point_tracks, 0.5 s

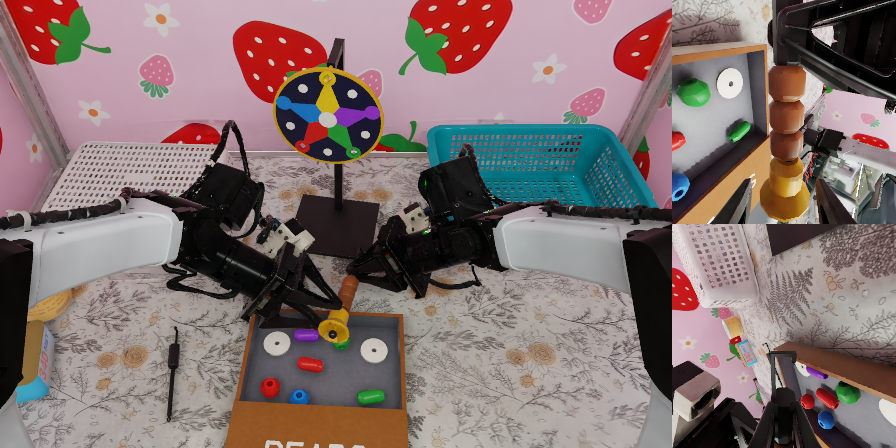R 32 67 757, -78 28 55, 54 76 37, 14. L -19 111 682, 84 49 25, 53 -59 -61, 46. Camera 714, 0 -69 -73
0: (433.0, 249.1, 0.690)
1: (352.3, 261.9, 0.750)
2: (364.9, 279.2, 0.763)
10: (239.0, 267.2, 0.651)
11: (334.9, 297.6, 0.661)
12: (308.7, 322.8, 0.702)

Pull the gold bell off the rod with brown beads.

0: (433.0, 249.0, 0.690)
1: (355.0, 265.5, 0.753)
2: (362.3, 275.6, 0.761)
10: (250.8, 269.0, 0.657)
11: (346.2, 297.2, 0.668)
12: (320.5, 321.6, 0.709)
